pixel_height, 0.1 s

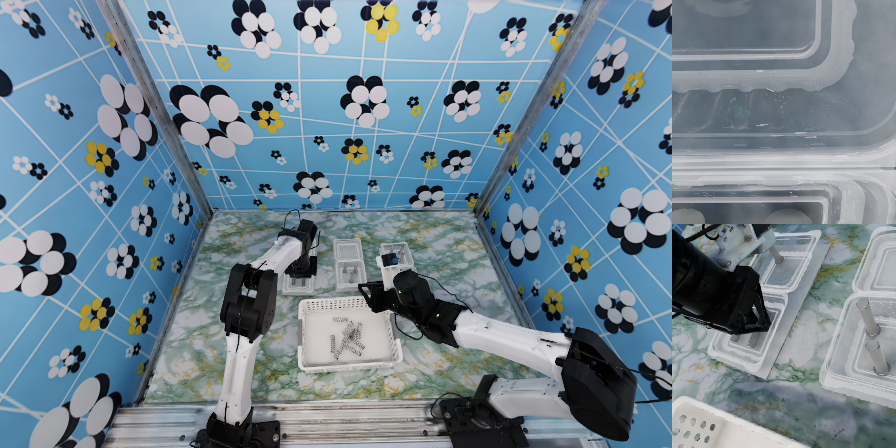R 91 709 389, -61 49 62, 79 45 42, 30. L -105 854 511, 0 99 14, 100 0 -2, 23. Camera 878, 1 75 66, 100 -1 0

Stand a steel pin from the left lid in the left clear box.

R366287169500500500501 L304276024500500500477
